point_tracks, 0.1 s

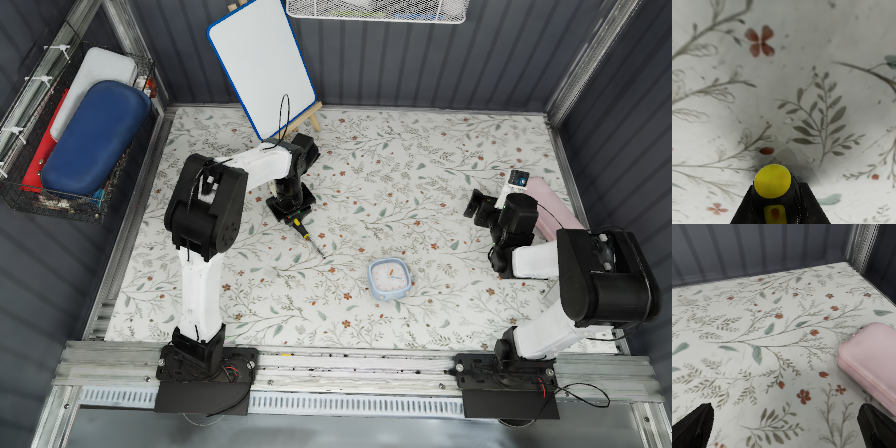R 381 -62 969, 18 -58 80, 97 22 -5, 93. L -105 -10 1013, -1 51 86, 84 -46 28, 25. Camera 885, 1 -51 -86
0: (503.6, 227.2, 0.873)
1: (472.4, 192.8, 0.972)
2: (519.4, 203.2, 0.966)
10: (289.5, 191.9, 0.910)
11: (301.8, 215.7, 1.020)
12: (285.9, 224.1, 1.007)

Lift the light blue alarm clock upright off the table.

0: (503.6, 227.2, 0.873)
1: (472.4, 192.7, 0.972)
2: (519.4, 203.1, 0.966)
10: (289.6, 190.6, 0.906)
11: (301.1, 215.1, 1.015)
12: (286.9, 222.6, 1.003)
